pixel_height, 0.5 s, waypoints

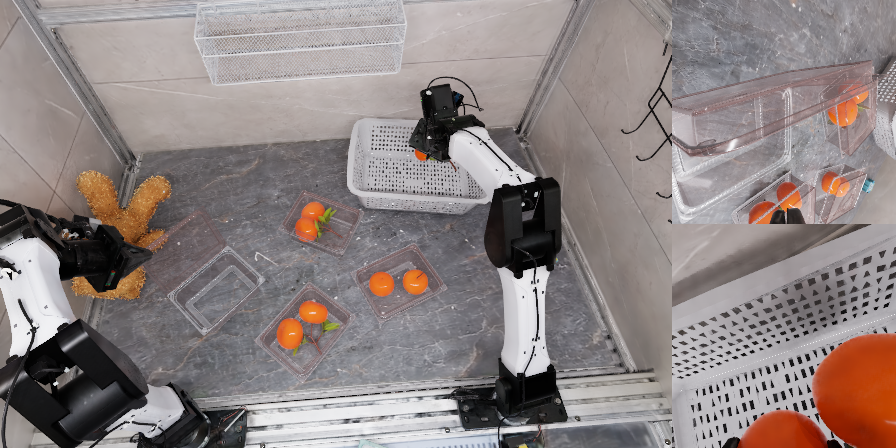R 214 744 730, 6 76 65, 89 26 -38, 40. L -375 674 383, 45 74 49, 50 -67 55, 0. Camera 889, -2 83 55, 100 2 0

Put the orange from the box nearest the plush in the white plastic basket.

R430159075501504501496 L144255215500500500500
